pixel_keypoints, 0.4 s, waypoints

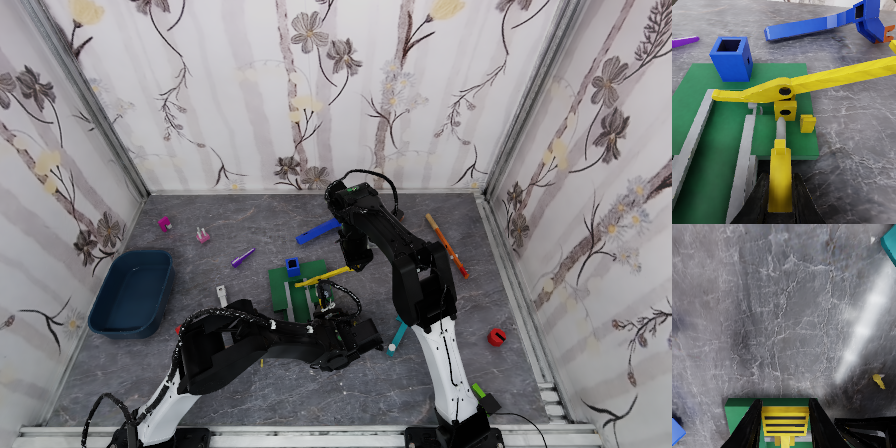R 54 101 966, 8 62 78, 23 75 -62, 31. L -31 220 951, -20 -33 92, 97 -19 14, 14. Camera 903, 0 -64 -77

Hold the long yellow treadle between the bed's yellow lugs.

R519518505519554495521563515 L497669500492626499485628501
